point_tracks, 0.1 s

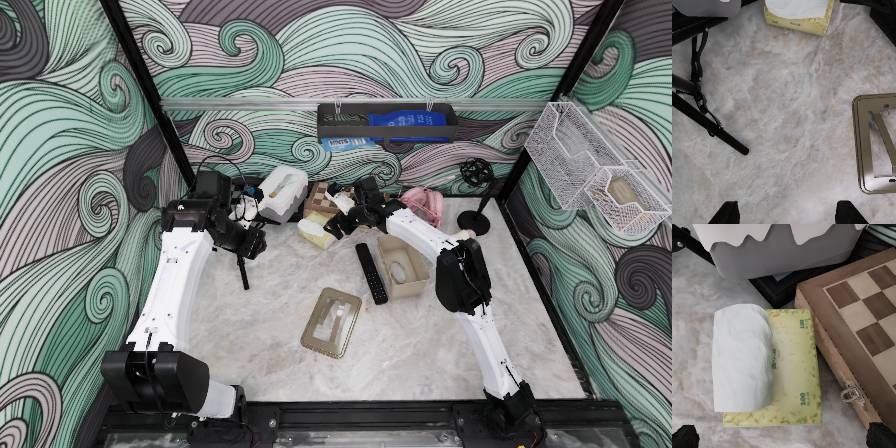R 1 -16 1012, -59 7 81, 62 -60 50, 93. L -197 45 761, 20 23 95, 91 30 -27, 52. Camera 878, 0 -65 -76
0: (361.3, 215.4, 0.915)
1: (324.9, 229.7, 0.984)
2: (347.3, 208.5, 1.041)
10: (225.5, 232.7, 0.647)
11: (265.3, 248.1, 0.752)
12: (239.5, 238.3, 0.771)

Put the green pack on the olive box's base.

0: (351.2, 219.7, 0.933)
1: (317.5, 233.1, 1.008)
2: (339.8, 210.4, 1.058)
10: (225.6, 232.7, 0.647)
11: (265.3, 248.1, 0.752)
12: (239.5, 238.4, 0.771)
